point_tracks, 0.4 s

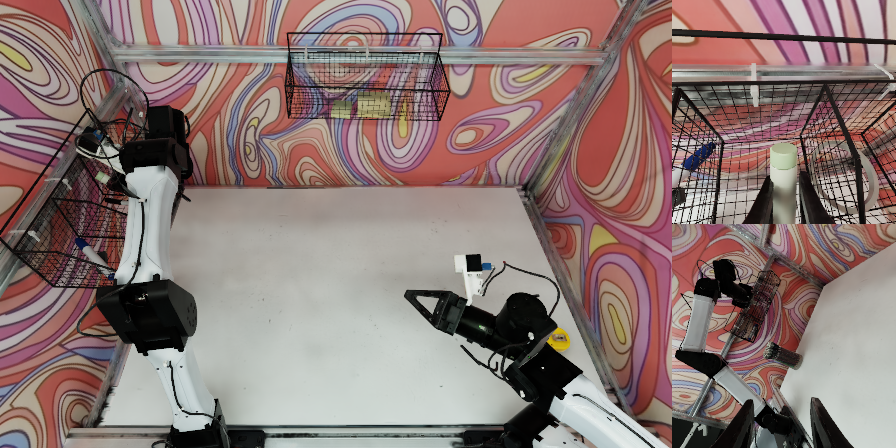R 143 134 685, -86 -35 36, 30 22 93, 39. L -443 -82 745, -88 14 45, 16 -82 55, 17. Camera 880, 0 -63 -78
0: (478.7, 326.1, 0.642)
1: (411.7, 295.8, 0.658)
2: (415.1, 297.2, 0.713)
10: (154.3, 171.3, 0.691)
11: (119.2, 176.3, 0.756)
12: (110.3, 190.4, 0.735)

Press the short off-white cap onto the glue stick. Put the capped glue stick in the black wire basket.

0: (478.8, 326.0, 0.641)
1: (411.8, 295.7, 0.657)
2: (415.1, 297.0, 0.712)
10: (140.3, 180.8, 0.717)
11: (113.1, 195.4, 0.788)
12: (108.6, 202.7, 0.776)
